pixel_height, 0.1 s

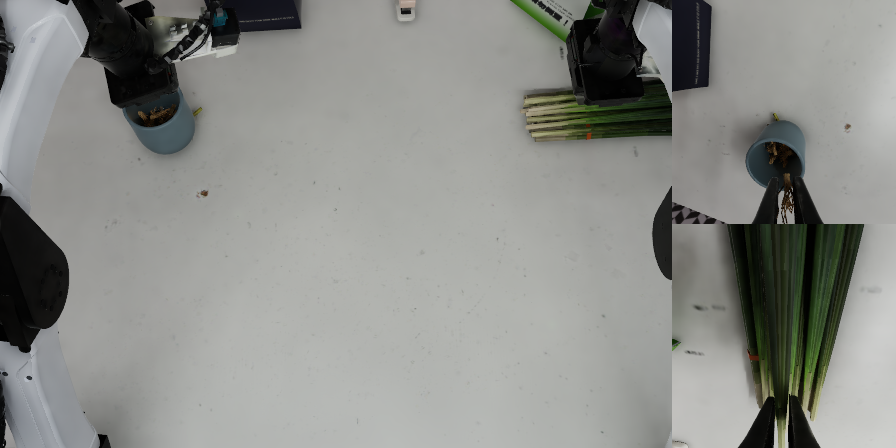R 263 817 476, -3 100 8, 8 8 -99, 6. L -236 726 454, 14 97 20, 24 16 -96, 12. Camera 876, -5 93 35, 100 6 0

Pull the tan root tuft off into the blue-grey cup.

R587096047500501497498 L133073146493508517498
